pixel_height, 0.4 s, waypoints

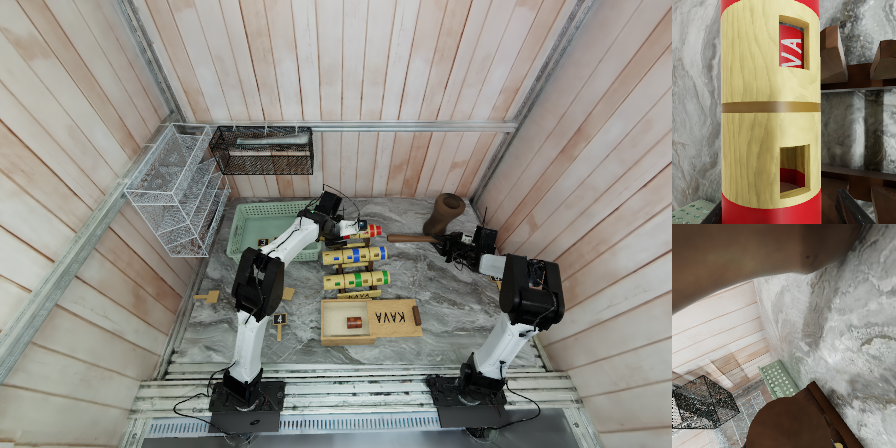R 355 809 590, -57 42 70, -1 85 -52, 22. L 24 784 592, 40 82 40, 9 40 -91, 58. Camera 904, 0 77 63, 100 0 0

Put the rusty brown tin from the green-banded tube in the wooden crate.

R434240095500500500489 L345234125502501498499
